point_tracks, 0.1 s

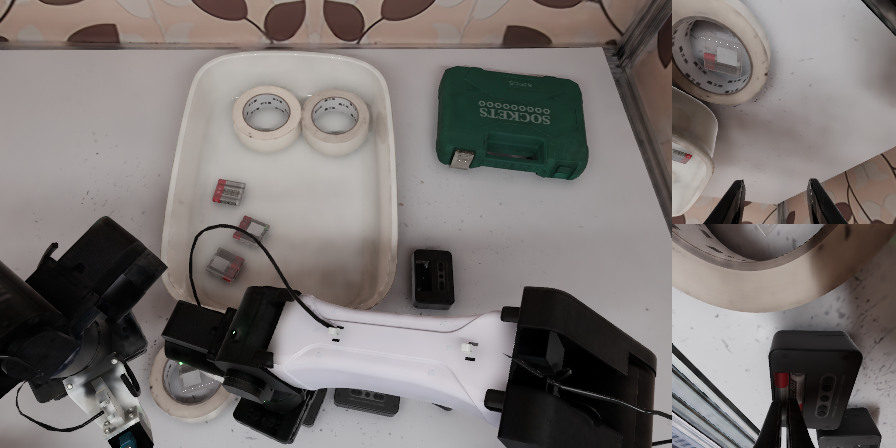R -59 219 660, 0 53 85, 41 -78 48, 3. L -251 130 584, -18 24 95, -85 46 -28, 46. Camera 729, 4 -47 -88
0: (278.3, 376.2, 0.559)
1: (283.2, 414.3, 0.655)
2: (291.7, 396.6, 0.666)
10: (69.4, 342.1, 0.469)
11: (70.8, 362.1, 0.574)
12: (130.7, 329.9, 0.593)

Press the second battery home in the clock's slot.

0: (277.9, 383.7, 0.587)
1: (285.8, 418.1, 0.684)
2: (293.4, 401.8, 0.694)
10: (69.5, 342.2, 0.469)
11: (71.3, 361.9, 0.575)
12: (130.3, 330.2, 0.593)
